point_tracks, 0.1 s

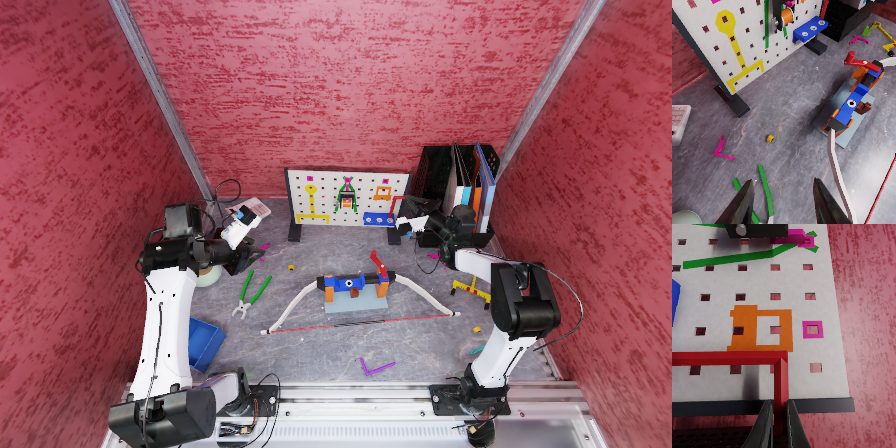R 231 -78 889, -62 -63 47, 2 -61 -79, 9. L -203 60 702, 53 -1 85, 71 56 -43, 44. Camera 879, 2 -63 -77
0: (438.7, 223.3, 0.833)
1: (407.7, 202.7, 0.901)
2: (409.9, 196.3, 0.878)
10: (211.6, 252.8, 0.600)
11: (262.6, 255.8, 0.688)
12: (247.6, 240.5, 0.716)

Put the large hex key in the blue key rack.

0: (439.2, 224.6, 0.835)
1: (408.6, 203.1, 0.900)
2: (410.0, 198.8, 0.884)
10: (211.7, 252.8, 0.600)
11: (262.5, 255.8, 0.688)
12: (247.8, 240.7, 0.716)
